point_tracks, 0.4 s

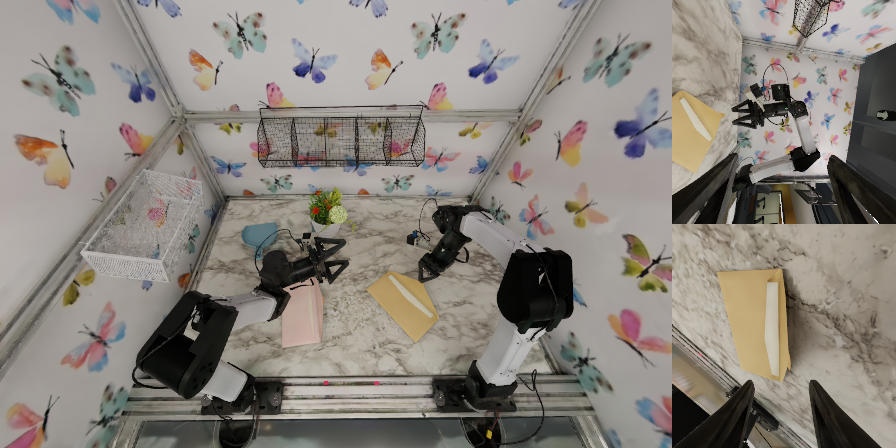R 291 163 772, -26 76 59, 73 -25 63, 56. L 16 83 666, 93 -33 17, -11 -69 -71, 89. Camera 796, 0 -63 -77
0: (446.9, 248.5, 0.700)
1: (421.0, 279.5, 0.748)
2: (432.7, 270.5, 0.795)
10: (300.4, 270.1, 0.645)
11: (339.8, 241.6, 0.627)
12: (343.6, 265.4, 0.705)

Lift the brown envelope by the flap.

0: (447.0, 249.3, 0.703)
1: (420.8, 279.9, 0.750)
2: (432.3, 271.1, 0.798)
10: (300.6, 269.1, 0.642)
11: (340.0, 240.4, 0.622)
12: (344.2, 263.8, 0.701)
